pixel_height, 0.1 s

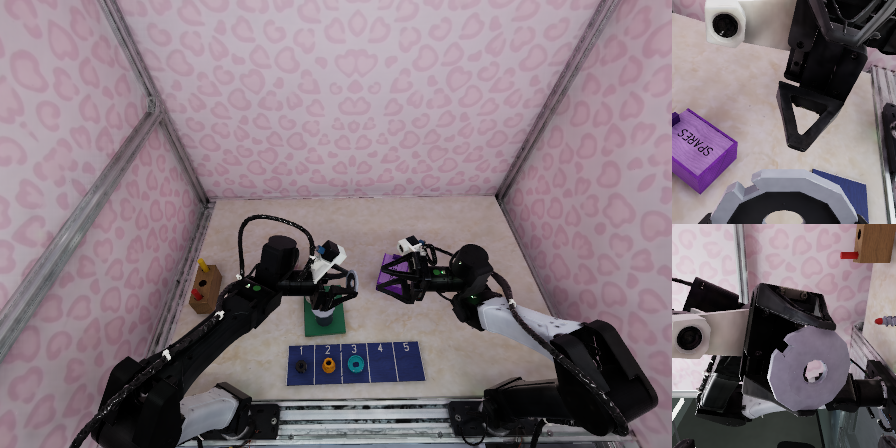R 107 629 361, -100 0 1, 0 100 0, 82. L 22 647 358, 93 34 16, 23 -20 -95, 61. Camera 884, -1 77 64, 100 1 0

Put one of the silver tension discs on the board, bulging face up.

R385280255500497501499 L352282251518514478495
